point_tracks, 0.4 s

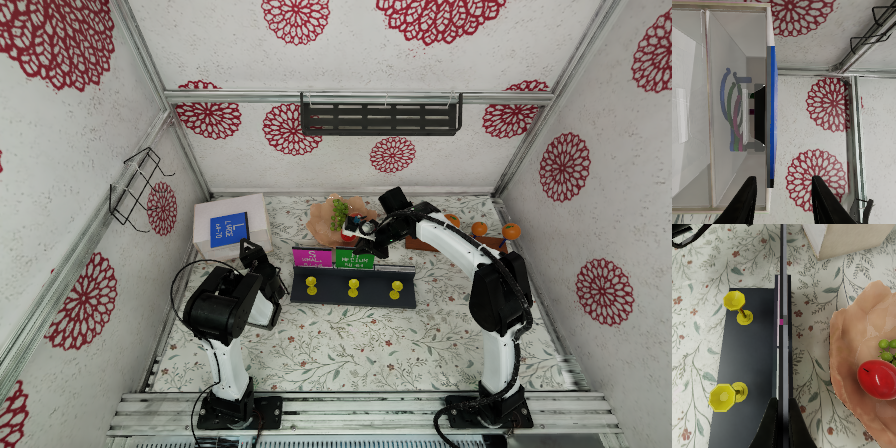R 63 76 895, -68 43 60, 5 -78 63, 6. L -265 67 906, -56 -66 50, 0 -60 -80, 39. Camera 894, 0 -63 -78
0: (389.6, 232.8, 0.823)
1: (357.4, 253.6, 0.887)
2: (357.5, 246.3, 0.903)
10: (264.0, 276.9, 0.846)
11: (243.6, 241.0, 0.883)
12: (248.4, 251.9, 0.930)

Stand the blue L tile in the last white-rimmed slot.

0: (389.7, 232.9, 0.823)
1: (357.5, 252.9, 0.889)
2: (357.5, 247.1, 0.901)
10: (262.7, 278.1, 0.855)
11: (242.5, 242.9, 0.894)
12: (247.0, 254.0, 0.940)
